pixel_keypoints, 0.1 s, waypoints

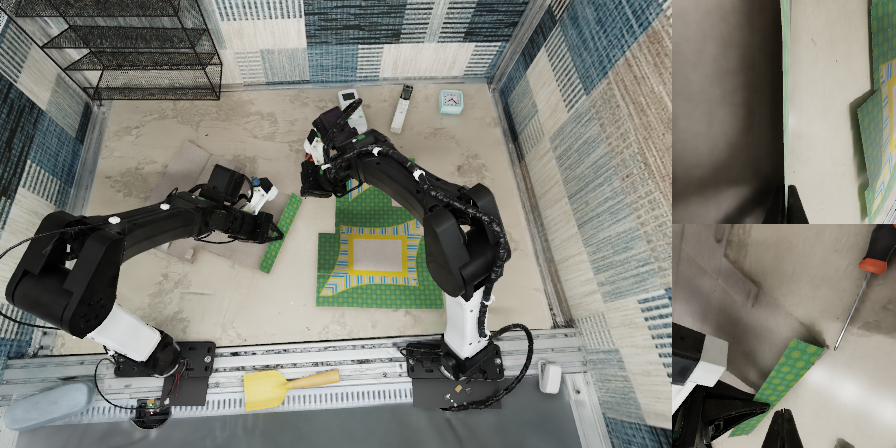R -70 -74 803, -58 27 77, 81 4 59, 0. L -138 27 834, 63 27 73, 75 2 -66, 3. Camera 807, 1 -37 -93

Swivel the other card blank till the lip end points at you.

R499423500466451501473453501 L400494502443513507439513501
